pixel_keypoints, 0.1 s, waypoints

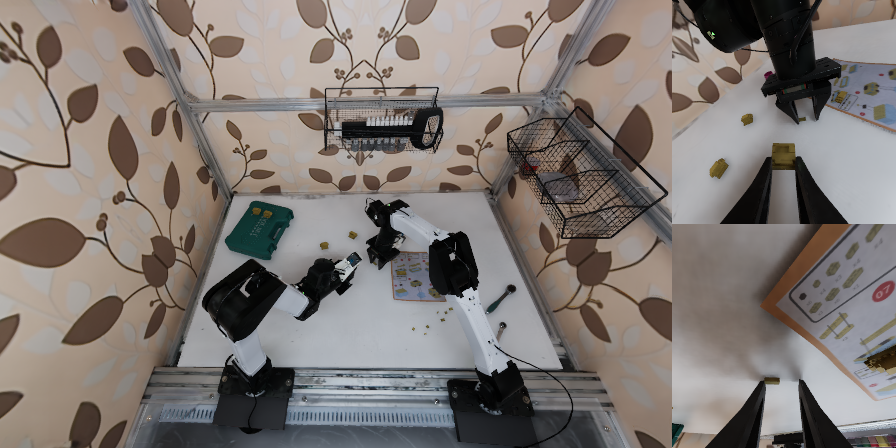R 144 140 995, -15 74 65, 66 57 -50, 34. L 48 138 918, 59 -28 75, 63 74 -22, 25. Camera 881, -4 -63 -78

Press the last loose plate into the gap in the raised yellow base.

R550522501537553498546564503 L492587500516567502512559497
